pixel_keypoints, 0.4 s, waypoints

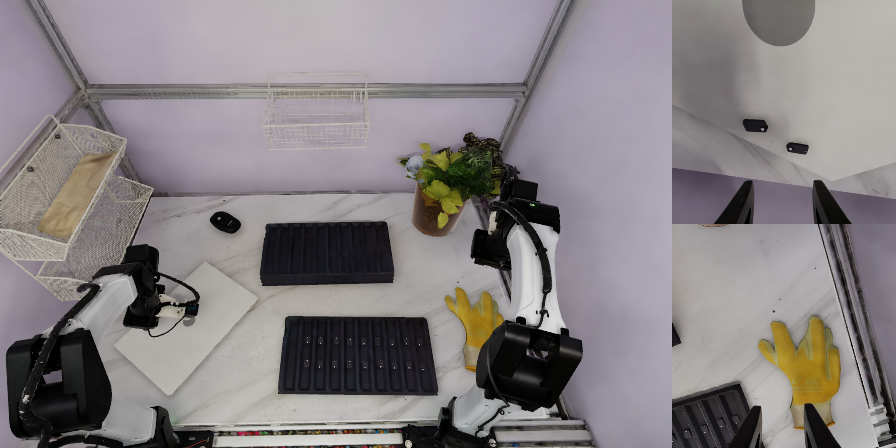R 344 84 828, 8 39 92, 96 22 -18, 27. L -464 227 891, -33 51 79, 1 84 -54, 34. Camera 905, 0 -63 -77

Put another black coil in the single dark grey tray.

R667528500640552499658557501 L305617519303659512312624518
